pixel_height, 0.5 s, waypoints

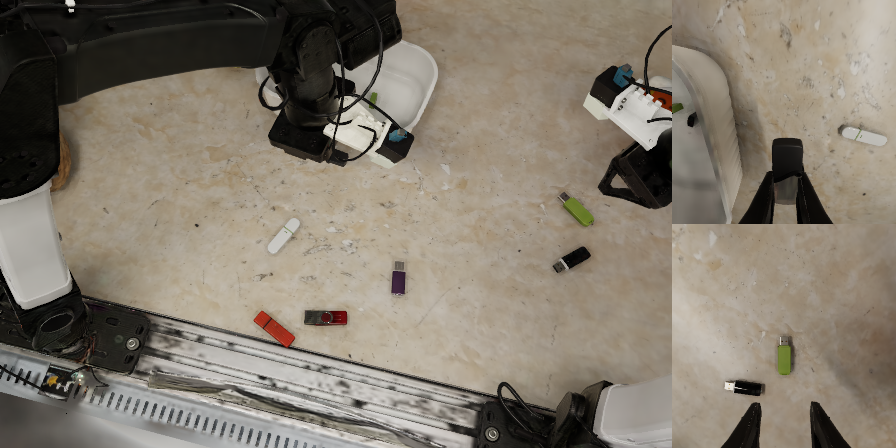R 340 615 331, -19 95 24, 78 0 62, 34. L -19 632 381, 7 100 4, -40 6 -91, 16. Camera 733, 0 92 40, 100 0 0

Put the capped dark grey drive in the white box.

R621177119500500500501 L329064101501481501484
